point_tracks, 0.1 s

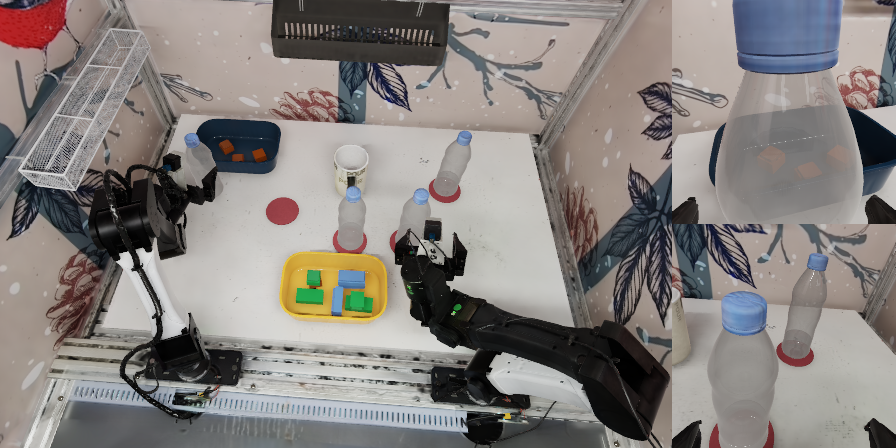R 204 28 888, 21 -71 68, 97 9 -22, 90. L -354 -146 1061, 28 -80 53, 96 26 -12, 89. Camera 946, 1 -53 -85
0: (427.8, 281.8, 0.807)
1: (405.6, 234.6, 0.900)
2: (457.9, 239.4, 0.876)
10: (174.9, 203.2, 0.998)
11: (217.4, 172.2, 1.055)
12: (178.4, 161.8, 1.068)

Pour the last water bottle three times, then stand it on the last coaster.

0: (427.8, 281.7, 0.807)
1: (405.4, 234.5, 0.899)
2: (458.2, 239.4, 0.875)
10: (178.6, 201.5, 1.008)
11: (220.7, 171.3, 1.067)
12: (181.6, 162.3, 1.083)
